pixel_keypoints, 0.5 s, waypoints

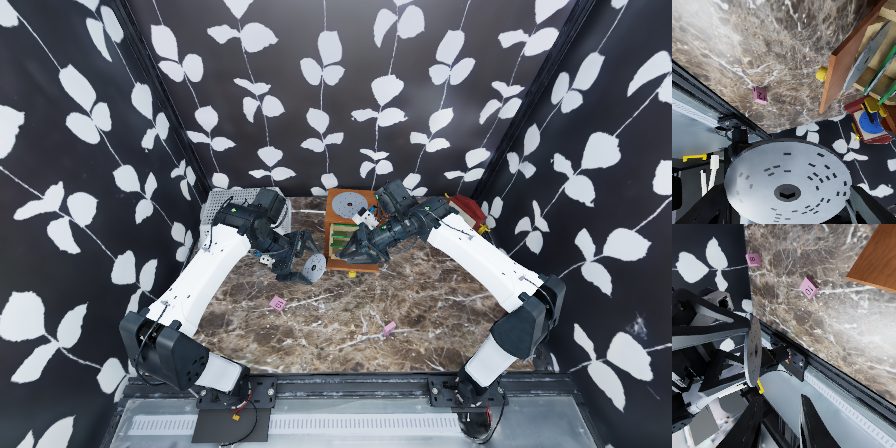R 30 83 681, -77 48 42, 64 49 60, 29. L -63 107 688, 64 48 60, 19 -85 48, 79. Camera 856, 1 -64 -77

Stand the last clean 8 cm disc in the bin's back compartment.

R539511486492538484506552492 L439532503478547489473579517
